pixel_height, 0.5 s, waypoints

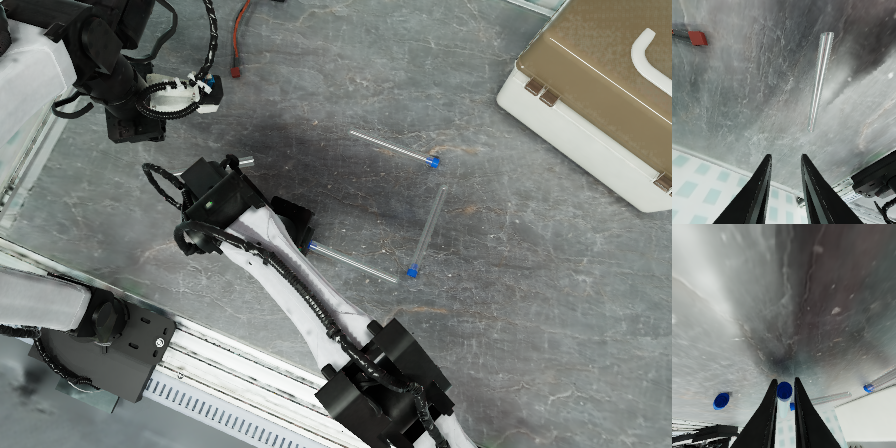R -51 728 94, 34 94 3, 38 -17 91, 14. L -263 652 255, -1 100 -1, 19 -1 -98, 33. Camera 751, 0 99 17, 100 0 0

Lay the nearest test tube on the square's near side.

R306245017499500499486 L155125099500500500501
